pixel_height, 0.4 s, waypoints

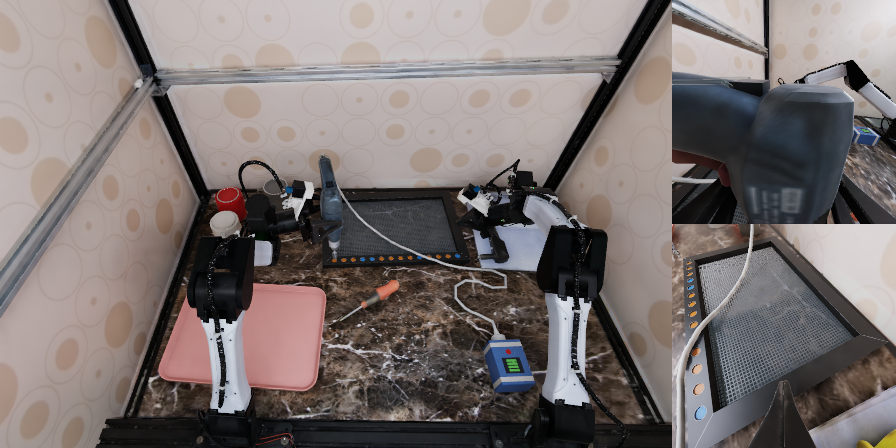R 343 823 700, -71 62 32, 42 2 91, 0. L -27 673 612, 98 -5 20, 19 -5 -98, 77. Camera 877, -2 76 65, 100 3 0

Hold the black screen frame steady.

R459227028499500500500 L332214201507498499459
